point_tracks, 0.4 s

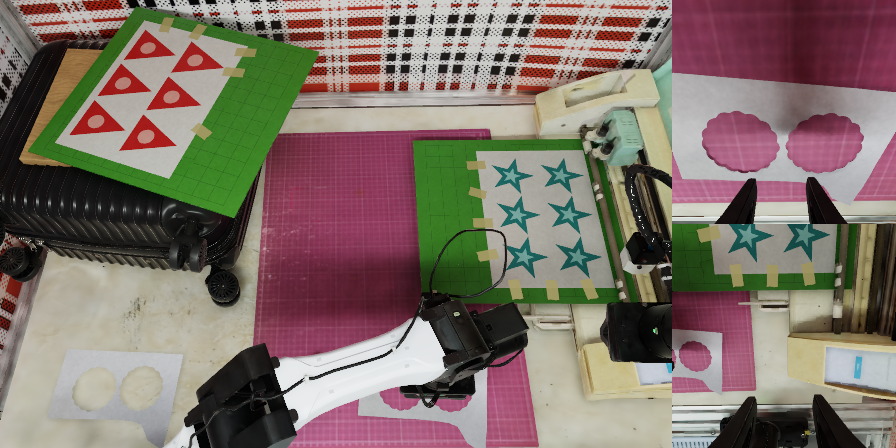R 369 140 694, 4 22 97, 100 -1 -4, 43. L 141 242 825, 3 47 88, 100 1 -4, 34. Camera 902, -4 -46 -89
0: (679.3, 330.9, 0.577)
1: (600.2, 334.0, 0.695)
2: (650.5, 333.9, 0.692)
10: (439.8, 363.8, 0.719)
11: (446.9, 383.7, 0.824)
12: (411.1, 382.8, 0.826)

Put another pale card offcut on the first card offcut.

0: (679.4, 331.0, 0.577)
1: (600.6, 334.2, 0.695)
2: (650.3, 334.0, 0.692)
10: (436.4, 367.6, 0.751)
11: (443.4, 386.3, 0.856)
12: (408.7, 385.2, 0.858)
